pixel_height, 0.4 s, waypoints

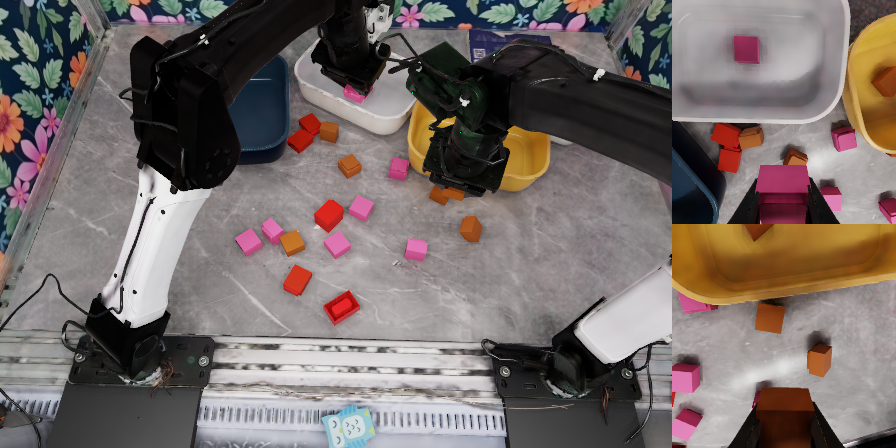R 181 574 378, 9 99 15, 93 -2 -38, 31. L 33 539 551, 15 96 24, 86 -1 -51, 31. Camera 693, 0 88 48, 100 0 0

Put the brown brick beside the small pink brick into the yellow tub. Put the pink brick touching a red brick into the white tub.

R482139125501488503488 L367074102520505488488
